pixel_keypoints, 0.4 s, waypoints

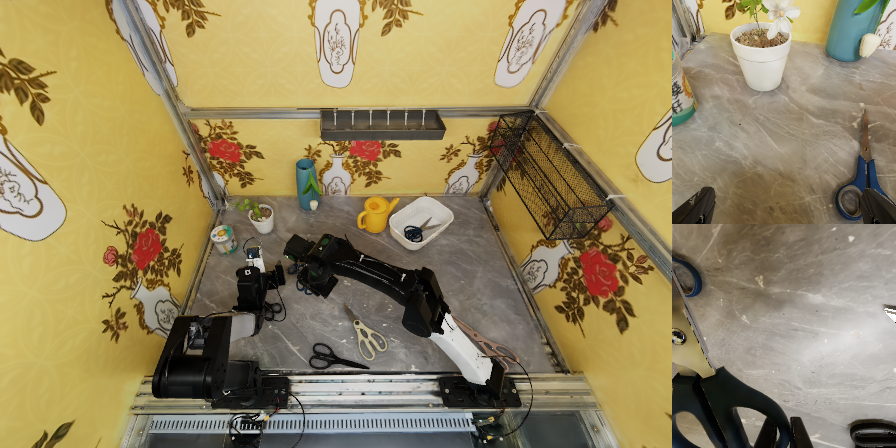R -64 200 851, -15 56 82, 82 53 -21, 7. L -233 135 916, -4 -46 89, 100 -10 0, 87. Camera 888, -1 -63 -77

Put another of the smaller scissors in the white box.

R526537565517560559521565561 L422597500
